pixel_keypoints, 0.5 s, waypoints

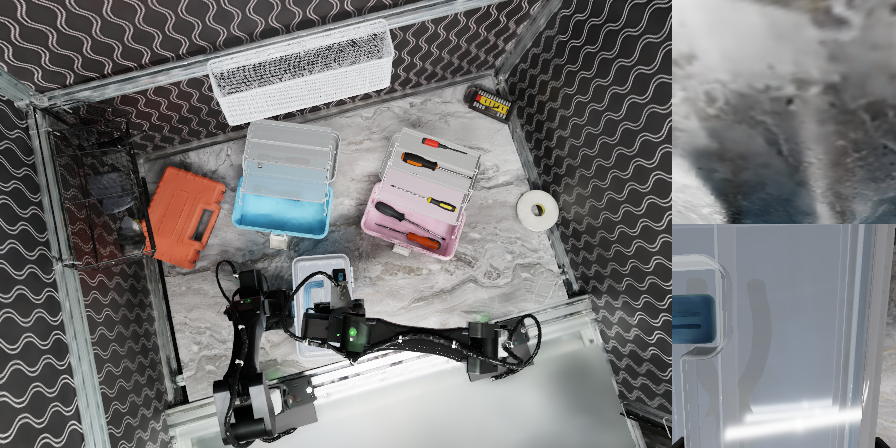R 1 212 1098, -15 -11 98, 99 -6 14, 78. L -123 235 1205, 44 12 89, -8 -98 17, 46. Camera 1246, 0 -17 -98

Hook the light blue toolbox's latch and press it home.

R508647501483626501518621500 L416631467443611470444644471
